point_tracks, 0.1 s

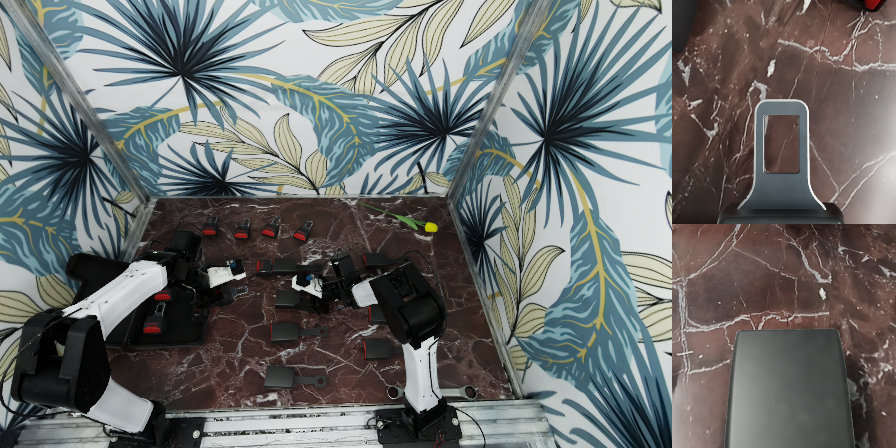R -113 222 928, -90 26 33, 0 -79 62, 47. L -309 192 865, 35 45 83, 38 74 -56, 52. Camera 894, 4 -61 -79
0: (334.6, 291.2, 0.888)
1: (297.2, 309.8, 0.907)
2: (298.8, 288.6, 0.949)
10: (192.7, 280.6, 0.766)
11: (226.6, 305.0, 0.845)
12: (221.9, 282.4, 0.885)

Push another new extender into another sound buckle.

0: (334.6, 291.2, 0.888)
1: (297.7, 302.5, 0.921)
2: (298.3, 295.5, 0.935)
10: (202.9, 274.9, 0.783)
11: (234.2, 296.6, 0.864)
12: (234.9, 286.3, 0.883)
